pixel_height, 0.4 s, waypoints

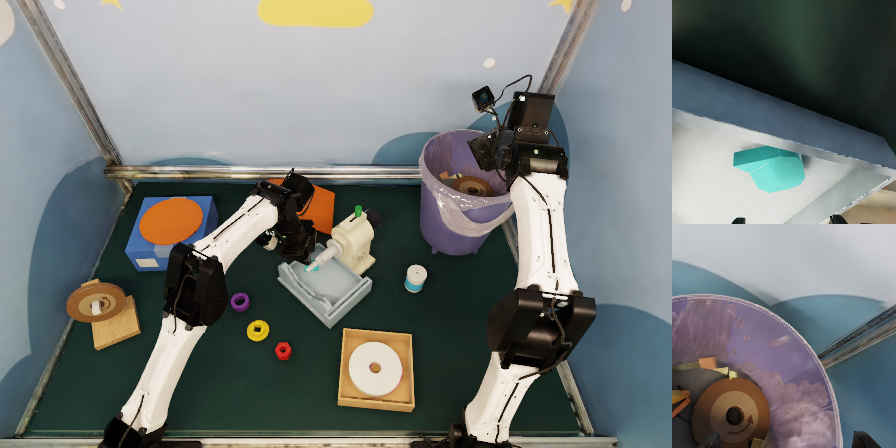R 341 505 666, 13 47 87, 85 -51 15, 60. L -57 825 587, 32 95 4, 24 -13 96, 38. Camera 882, 1 76 64, 100 -2 0

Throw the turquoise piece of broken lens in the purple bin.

R490147385499490505501 L312262032497499501499
